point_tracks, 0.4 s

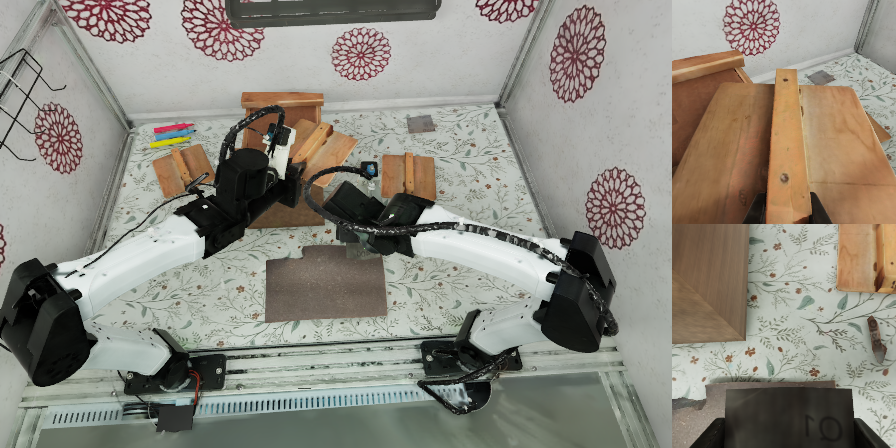R 52 -10 810, -7 -15 99, 100 2 8, 64. L -79 -117 791, 44 -52 73, 89 38 -26, 19. Camera 861, -2 -53 -85
0: (370.7, 228.5, 0.692)
1: (340.9, 218.6, 0.807)
2: (381.4, 219.5, 0.813)
10: (261.9, 193.5, 0.703)
11: (304.9, 169.0, 0.786)
12: (288.0, 162.3, 0.796)

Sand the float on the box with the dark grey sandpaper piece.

0: (375.3, 188.5, 0.655)
1: (348.5, 184.2, 0.773)
2: (387.6, 188.2, 0.775)
10: (261.9, 193.5, 0.703)
11: (300.8, 167.4, 0.788)
12: (292.2, 164.0, 0.793)
